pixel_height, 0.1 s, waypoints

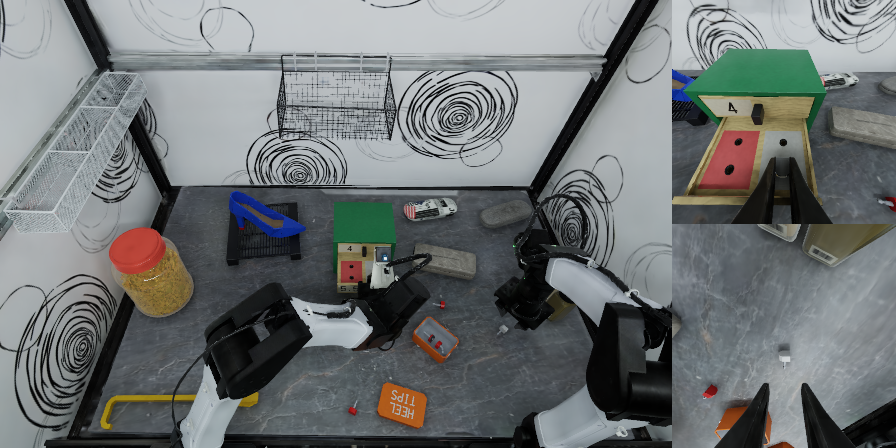R 401 791 392, 7 100 5, 59 0 -81, 34. L 104 758 484, 1 42 91, 100 -1 -1, 15. Camera 861, 1 76 64, 100 -1 0

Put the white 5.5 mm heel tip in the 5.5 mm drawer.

R511318070499501499501 L378275103500501502512
